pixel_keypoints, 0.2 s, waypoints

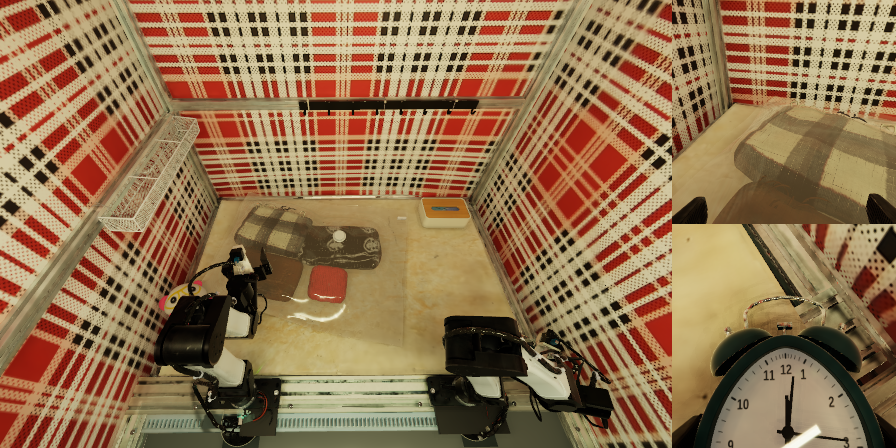R 534 394 777, 31 6 95, 87 39 -31, 91. L -286 99 885, -19 -72 67, 98 -19 8, 92. Camera 892, 0 -63 -77

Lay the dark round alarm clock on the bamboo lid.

R702736500664689502709723498 L412593500
